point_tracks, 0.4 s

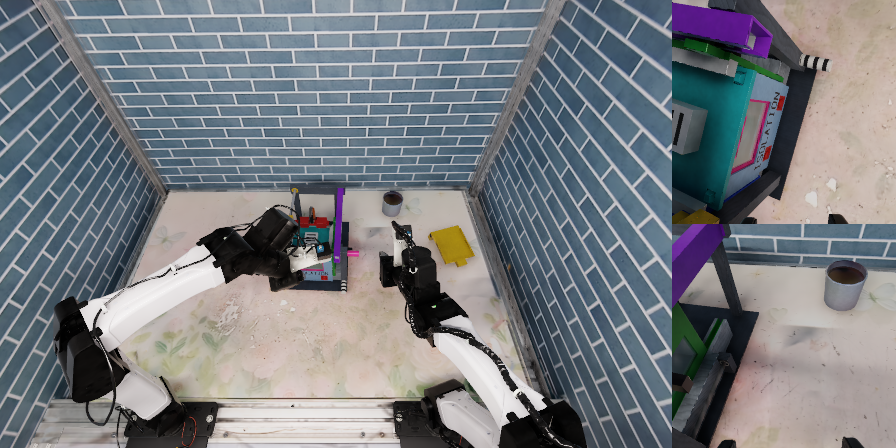R 141 77 819, -16 -40 90, 99 -12 13, 50. L -88 110 773, 37 26 89, 24 90 -36, 34. Camera 875, -2 -63 -78
0: (409.5, 281.3, 0.711)
1: (378.6, 256.4, 0.815)
2: (405.2, 252.9, 0.824)
10: (271.5, 262.6, 0.666)
11: (301.2, 281.1, 0.764)
12: (296.7, 259.3, 0.783)

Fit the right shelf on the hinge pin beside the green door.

0: (426.7, 267.9, 0.723)
1: (395.7, 244.4, 0.828)
2: (422.4, 239.3, 0.832)
10: (293.5, 279.6, 0.673)
11: (323.1, 285.3, 0.777)
12: (312.7, 265.6, 0.791)
